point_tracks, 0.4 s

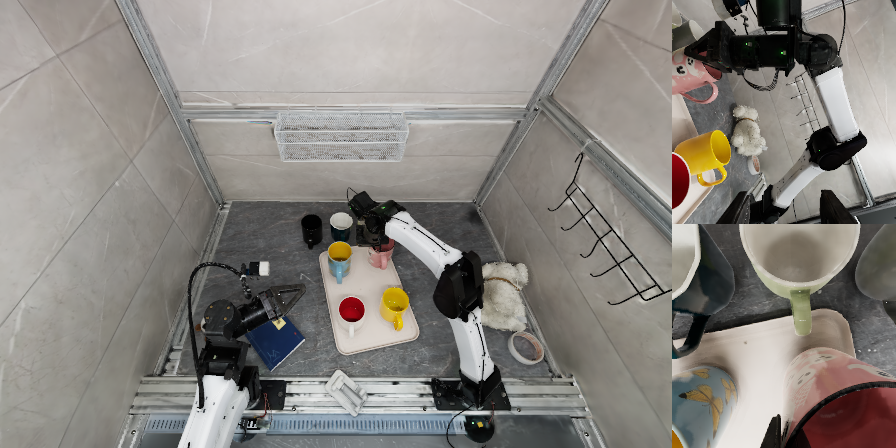R 115 58 928, 2 30 95, 100 -1 -2, 7. L -88 163 666, 87 -41 27, 12 -36 -93, 43. Camera 891, 0 -64 -77
0: (373.6, 231.5, 0.813)
1: (365.6, 241.1, 0.928)
2: (373.6, 241.1, 0.928)
10: (253.7, 315.1, 0.633)
11: (300.3, 288.8, 0.637)
12: (300.2, 292.1, 0.695)

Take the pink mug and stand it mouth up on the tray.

0: (373.0, 232.7, 0.817)
1: (366.3, 242.3, 0.931)
2: (372.1, 242.3, 0.931)
